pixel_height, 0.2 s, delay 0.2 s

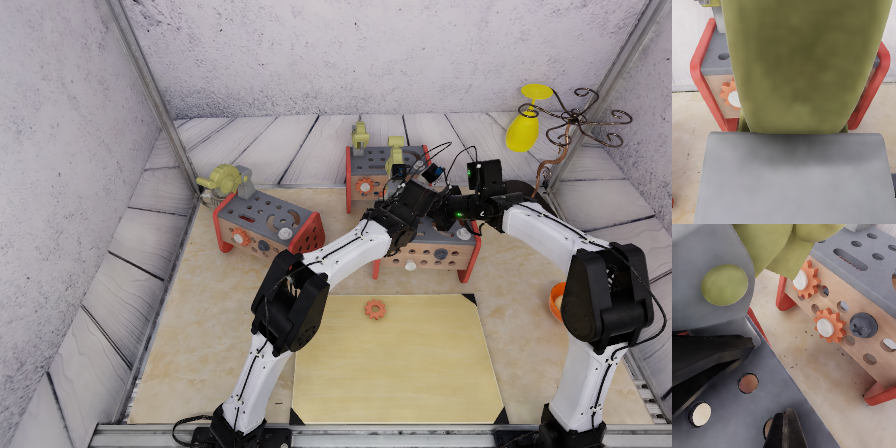R 202 675 620, -64 58 50, 62 0 79, 0. L 127 666 625, 2 51 86, 100 2 -4, 32. Camera 848, -2 76 65, 100 2 0

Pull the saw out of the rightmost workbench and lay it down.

R421209173501499501501 L392203191502499498482
